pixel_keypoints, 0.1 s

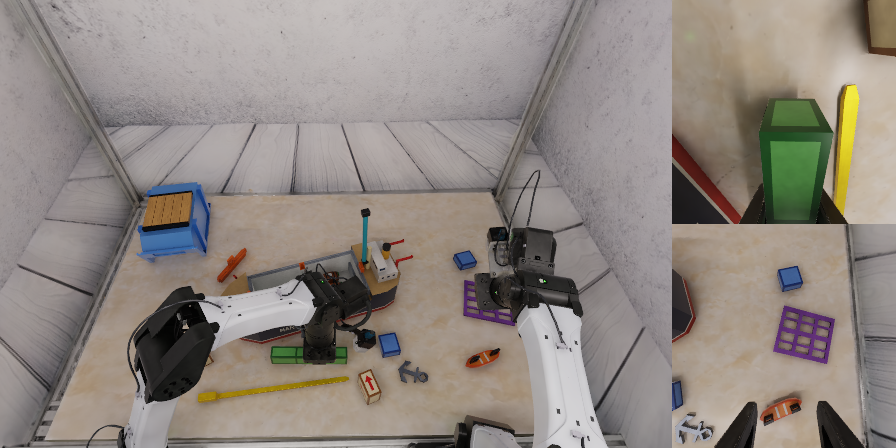R 316 131 766, 12 14 98, 99 -7 -11, 45. L -35 286 842, -2 67 74, 1 74 -67, 26. Camera 865, -1 -66 -75

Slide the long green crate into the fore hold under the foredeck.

R676600500637598500675596500 L483651487485700494485677485
